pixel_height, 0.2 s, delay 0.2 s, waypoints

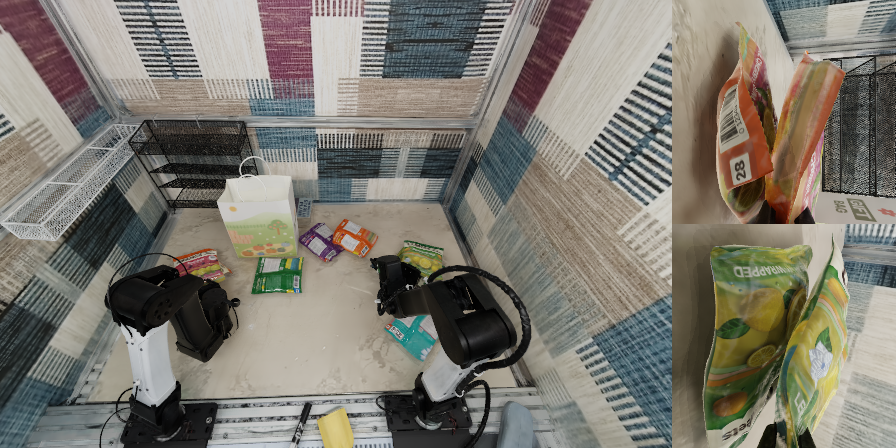R 261 739 479, 60 43 68, 22 -90 38, 11. L -394 747 441, -55 18 82, -1 -98 20, 10. Camera 807, 1 73 68, 100 -1 0

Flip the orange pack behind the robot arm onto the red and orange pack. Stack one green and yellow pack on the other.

R415272066499501501497 L206282062500500500499
